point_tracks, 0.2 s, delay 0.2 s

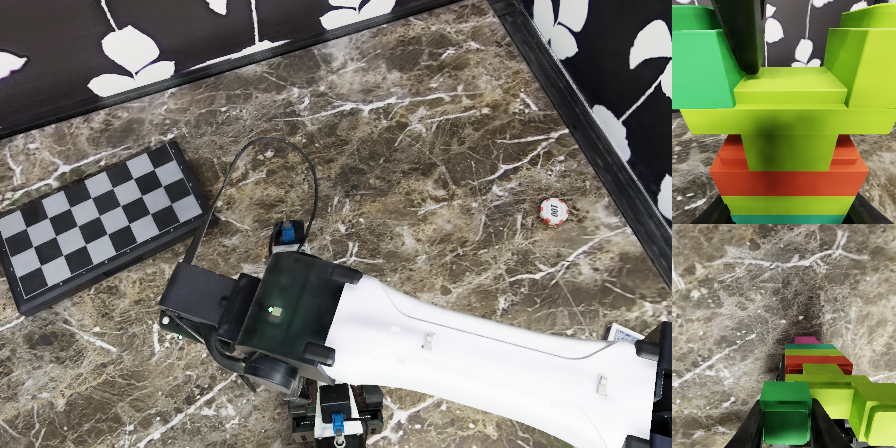R -38 126 617, -2 22 97, 100 -8 4, 31. L -5 165 700, -9 -87 49, 100 -9 3, 63. Camera 763, 0 -39 -92
0: (295.1, 337.8, 0.500)
1: (277.3, 343.1, 0.616)
2: (324.2, 338.9, 0.618)
10: (341.3, 464.0, 0.641)
11: (365.5, 355.6, 0.702)
12: (298.0, 362.0, 0.699)

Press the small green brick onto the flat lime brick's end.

0: (295.3, 336.4, 0.495)
1: (265.1, 342.9, 0.610)
2: (334.4, 336.9, 0.613)
10: (341.3, 464.1, 0.642)
11: (348.7, 357.2, 0.701)
12: (314.9, 360.4, 0.700)
